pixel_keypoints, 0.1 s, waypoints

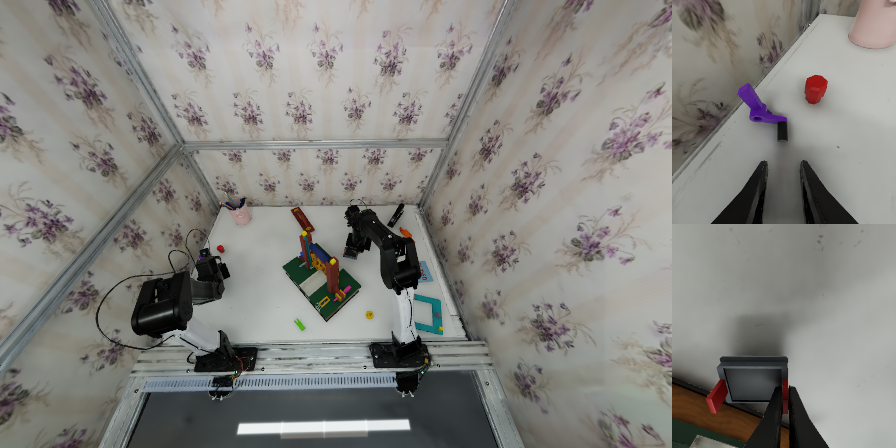R 99 124 970, 2 60 80, 96 20 -17, 4. L -536 196 946, -47 -15 87, 85 -33 40, 28. Camera 883, 0 -65 -76

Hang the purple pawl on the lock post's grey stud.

R523519501520540499523540502 L378580498386560500371568493
